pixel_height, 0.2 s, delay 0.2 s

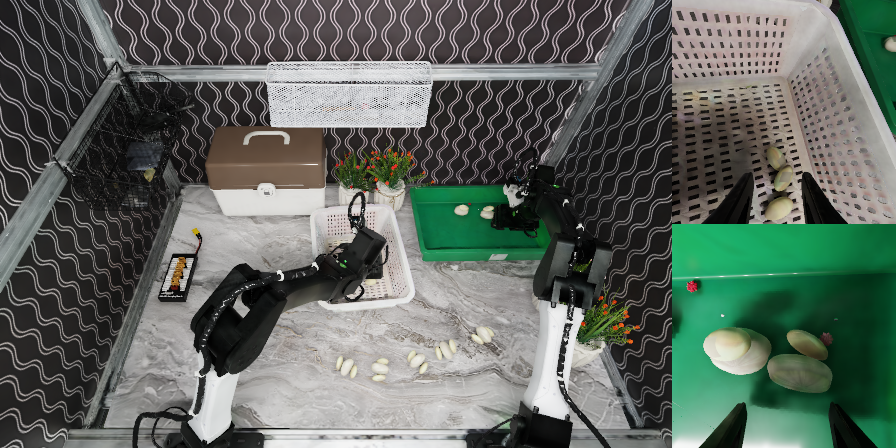R 486 861 698, -5 91 42, 100 6 0, 60. L 76 805 542, 27 68 68, 96 -24 -13, 37. Camera 884, 0 78 63, 100 0 0

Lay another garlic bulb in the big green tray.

R511217145495481500501 L340225192536500446501
